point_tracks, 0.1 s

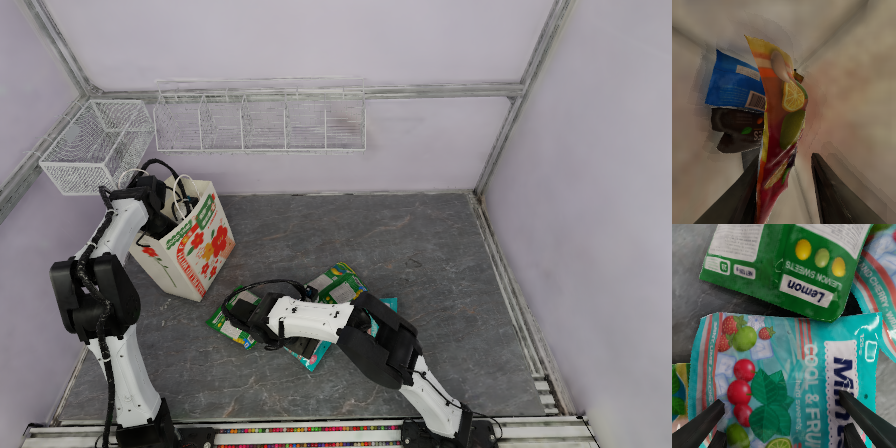R -91 280 884, 21 33 92, 87 37 -33, 87. L -391 66 944, 24 45 86, 94 12 -33, 49. Camera 881, 0 -64 -77
0: (283.9, 331.8, 0.773)
1: (283.2, 323.8, 0.901)
2: (318.2, 343.7, 0.866)
10: (163.5, 228.6, 0.841)
11: (203.2, 249.8, 0.932)
12: (183.0, 246.3, 0.955)

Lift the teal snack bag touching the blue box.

0: (284.6, 328.1, 0.751)
1: (284.6, 321.2, 0.878)
2: (318.3, 340.4, 0.845)
10: (163.5, 228.6, 0.841)
11: (203.2, 249.8, 0.932)
12: (182.9, 246.2, 0.955)
